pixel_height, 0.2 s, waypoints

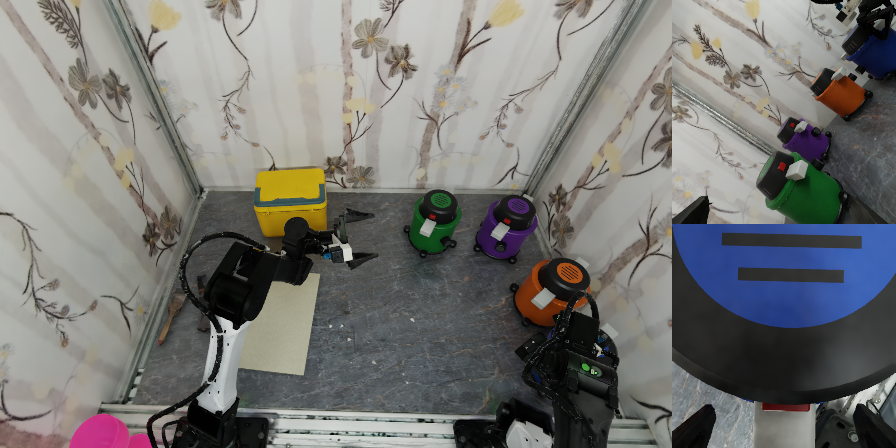R 446 793 235, 39 89 24, 51 0 -86, 98. L 77 721 547, 99 -11 4, 12 82 -56, 99. Camera 920, -1 77 63, 100 1 0

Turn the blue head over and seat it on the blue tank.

R559379158498501500501 L371237197500500500500
